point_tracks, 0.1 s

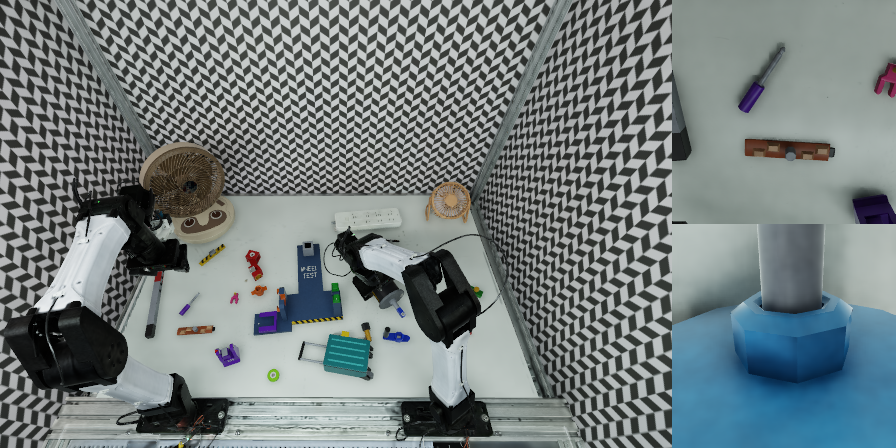R 133 180 920, 38 43 82, 79 -61 -5, 72. L -412 114 770, -1 56 83, 99 -11 9, 74. Camera 871, -1 -64 -77
0: (369.2, 272.7, 0.822)
1: (368.6, 294.1, 0.922)
2: (393.4, 275.5, 0.918)
10: (145.2, 245.8, 0.670)
11: (188.8, 267.9, 0.774)
12: (149.6, 272.4, 0.766)

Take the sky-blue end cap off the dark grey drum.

0: (367.1, 266.3, 0.796)
1: (367.7, 288.0, 0.896)
2: (388.5, 271.2, 0.896)
10: (152.6, 247.7, 0.683)
11: (193.5, 264.3, 0.788)
12: (169.0, 269.2, 0.788)
